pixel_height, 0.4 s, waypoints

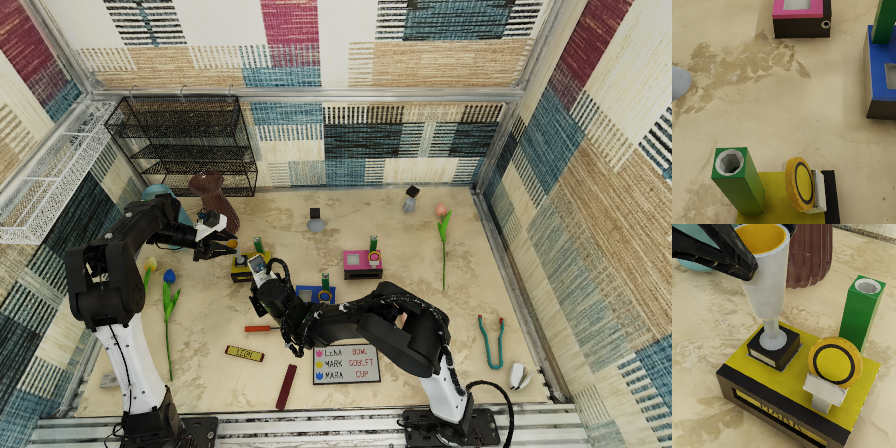R -201 771 436, -55 36 76, 81 1 58, 31. L -284 743 526, 87 48 11, 9 8 -99, 35. Camera 887, -1 78 62, 100 1 0

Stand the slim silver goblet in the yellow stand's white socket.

R260279117500500500501 L232245146500500499465
